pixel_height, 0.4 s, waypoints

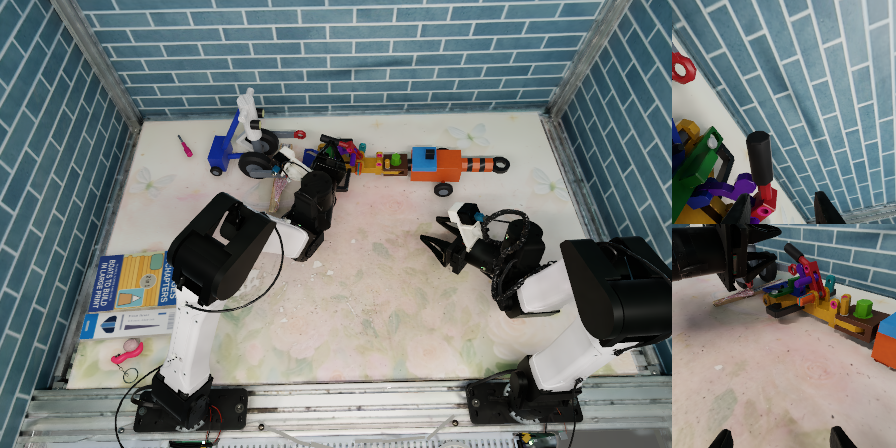R 194 749 431, -74 23 63, 65 2 76, 55. L -26 701 606, 11 4 99, 36 -93 0, 38. Camera 833, -1 86 51, 100 1 0

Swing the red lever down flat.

R434234080502498500501 L329150134503499497501
